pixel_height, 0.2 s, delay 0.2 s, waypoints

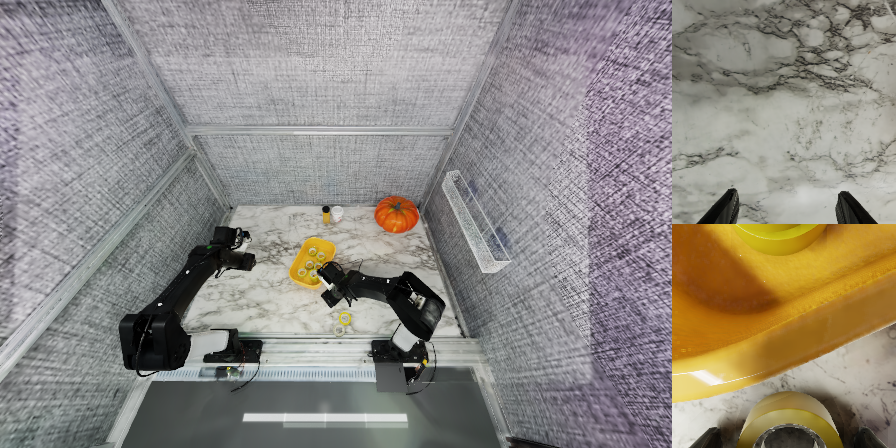R -9 862 335, -23 95 23, 72 0 70, 69. L -364 740 419, 6 91 40, 99 0 -14, 56. Camera 878, 0 76 65, 100 0 0

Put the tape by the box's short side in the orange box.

R333294016500500500496 L247263138500500501499
